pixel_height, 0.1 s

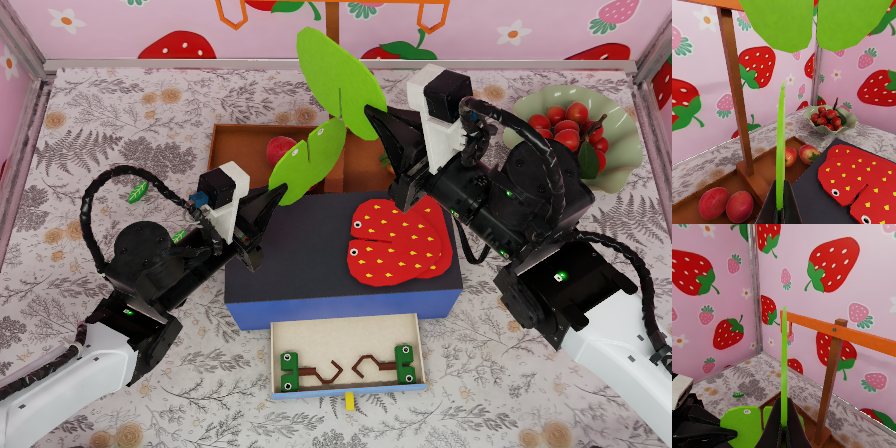R 38 475 348, -70 -1 72, 72 -1 70, 3. L -81 624 342, 71 1 71, 71 0 -71, 3. Camera 867, -1 90 43, 100 1 0

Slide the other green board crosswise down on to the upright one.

R374109401503498503497 L289184252502498498497
